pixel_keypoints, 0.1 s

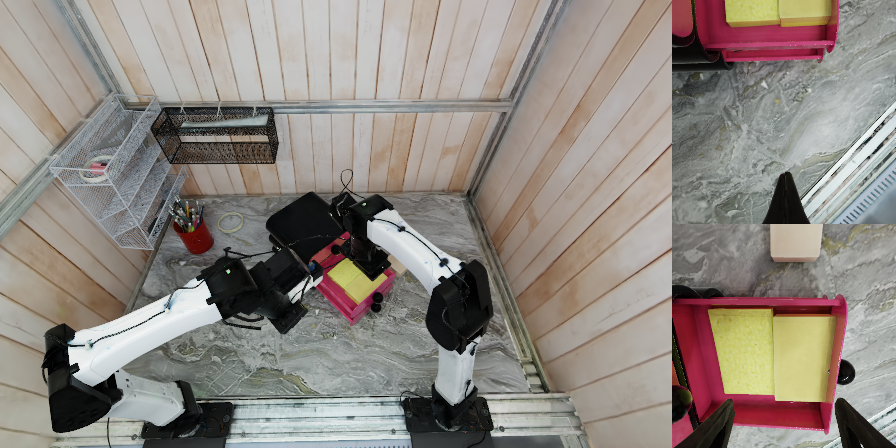R 74 112 830, 8 54 84, 68 58 -44, 78. L -94 199 710, 27 41 87, 68 56 -47, 0. Camera 880, -1 -64 -77

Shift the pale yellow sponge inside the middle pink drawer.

R526536499515554494536583503 L435615500461635500456626500
